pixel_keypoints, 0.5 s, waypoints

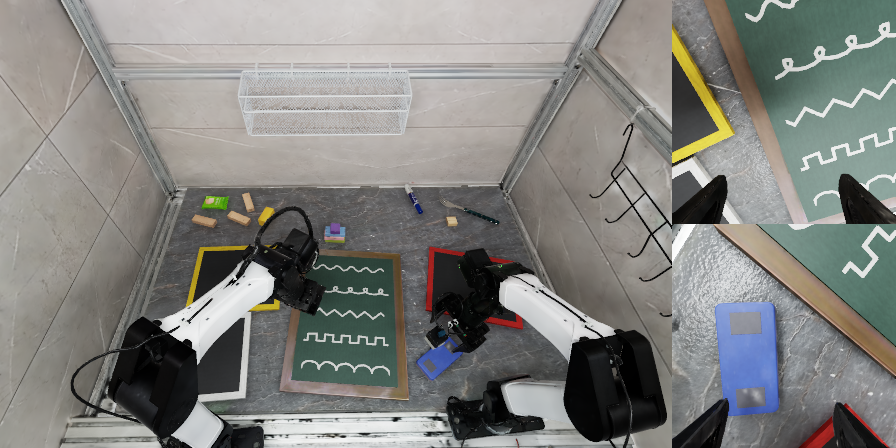R 264 264 847, -33 66 68, -55 -72 43, 77. L -87 178 845, 11 43 90, 93 28 -25, 78. Camera 898, 1 -62 -78

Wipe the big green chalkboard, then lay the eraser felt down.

R636643502622710492591656495 L451591503483622501444599504
